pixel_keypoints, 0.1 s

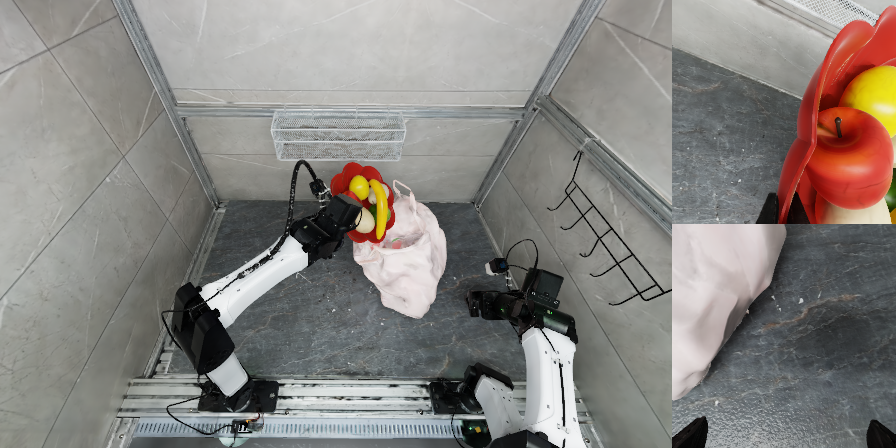R 411 207 752, -3 6 100, 100 -2 3, 92. L -3 -27 762, 4 -32 95, 92 -36 -16, 4. Camera 872, 1 -65 -76

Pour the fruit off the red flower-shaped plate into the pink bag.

R676627500626611500667610500 L502508504501482503496485499
